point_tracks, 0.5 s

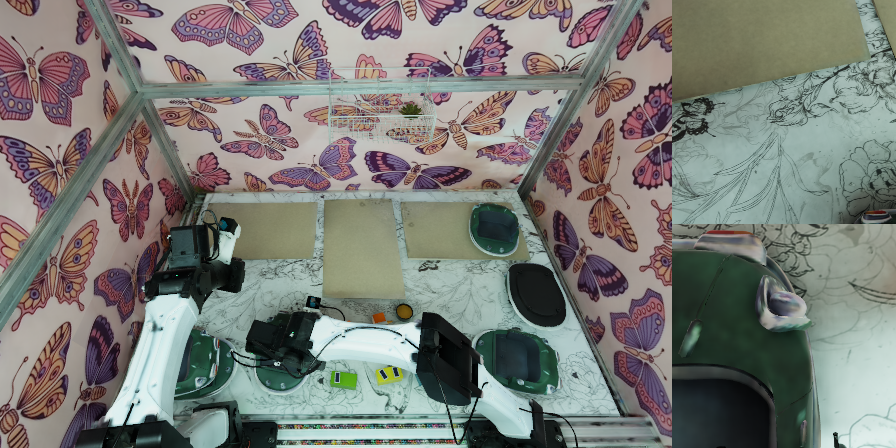R -69 298 827, 0 32 95, 99 16 -6, 44. L -230 100 802, 16 -1 99, 97 16 -15, 24. Camera 883, -2 -63 -77
0: (302.4, 350.6, 0.714)
1: (293.9, 347.1, 0.829)
2: (320.3, 352.0, 0.826)
10: (209.3, 275.8, 0.684)
11: (245.1, 269.4, 0.799)
12: (227.4, 265.9, 0.805)

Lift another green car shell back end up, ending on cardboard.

0: (303.8, 350.5, 0.731)
1: (295.5, 347.8, 0.846)
2: (321.5, 352.2, 0.842)
10: (209.3, 275.8, 0.684)
11: (245.2, 269.3, 0.799)
12: (227.5, 265.8, 0.805)
